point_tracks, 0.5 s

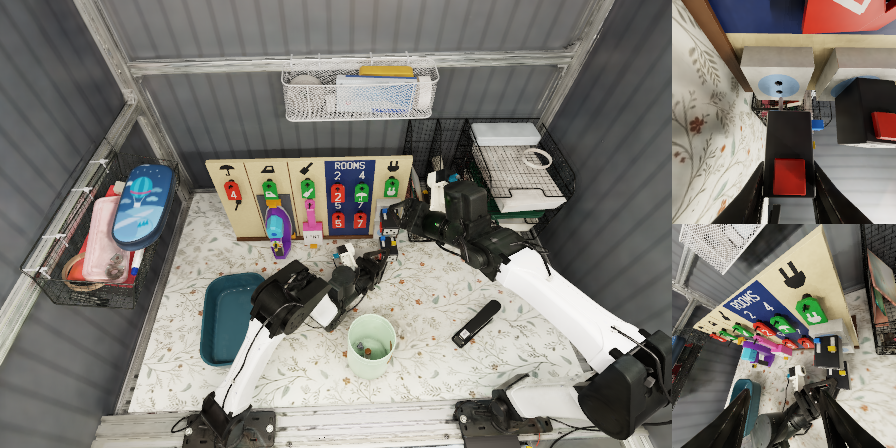R 155 -25 779, -51 -27 82, 78 25 57, 64. L 139 92 971, 69 -56 45, -1 -63 -78, 38. Camera 900, -2 -61 -79
0: (444.0, 227.7, 0.681)
1: (391.1, 208.0, 0.755)
2: (415.6, 217.9, 0.803)
10: (356.5, 283.1, 0.918)
11: (385.6, 250.4, 0.949)
12: (383.5, 261.6, 0.994)

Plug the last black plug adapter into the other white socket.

0: (444.0, 227.7, 0.681)
1: (390.9, 207.9, 0.755)
2: (415.7, 217.9, 0.803)
10: (355.3, 279.4, 0.929)
11: (384.1, 251.6, 0.974)
12: (383.3, 255.5, 0.990)
